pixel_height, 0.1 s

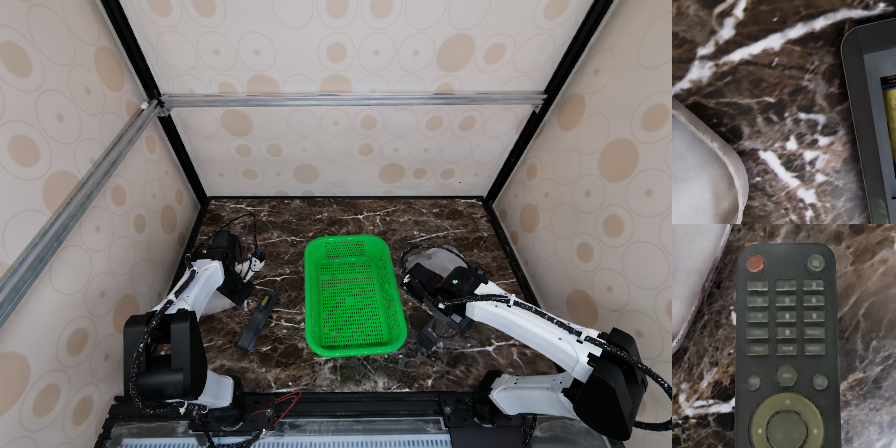R 305 728 341, 42 82 38, 65 1 -76, 73. L -264 794 410, 0 98 21, 84 11 -53, 25. Camera 881, 1 76 65, 100 -1 0

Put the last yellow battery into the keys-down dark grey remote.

R453307152500500500499 L231287093496526515501
